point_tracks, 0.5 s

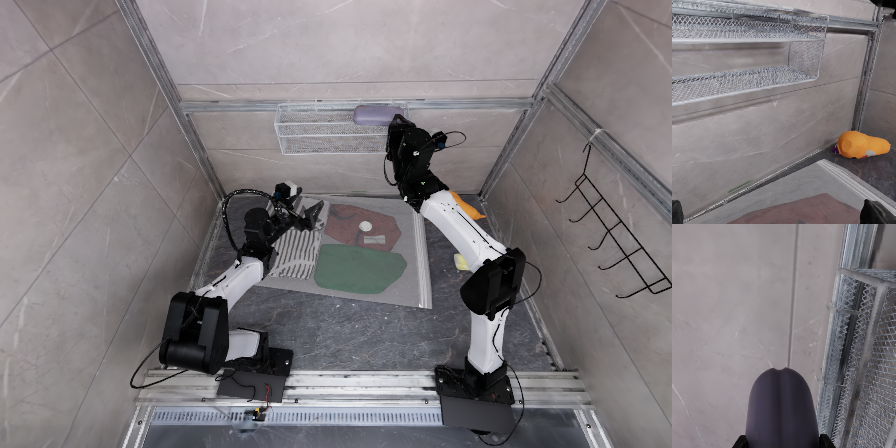R 170 -278 752, 1 -85 52, 6 52 85, 33. L -79 -75 796, 65 -65 39, 75 50 -43, 83. Camera 884, -1 -62 -78
0: (402.7, 154.7, 0.689)
1: (398.7, 115.2, 0.729)
2: (396.2, 131.2, 0.774)
10: (278.9, 225.0, 0.749)
11: (321.8, 206.6, 0.774)
12: (296.9, 190.6, 0.818)

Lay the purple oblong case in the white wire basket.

0: (405.8, 154.3, 0.690)
1: (402.0, 120.4, 0.745)
2: (401.0, 126.4, 0.762)
10: (277.1, 224.5, 0.741)
11: (320.5, 205.4, 0.763)
12: (295.0, 188.7, 0.807)
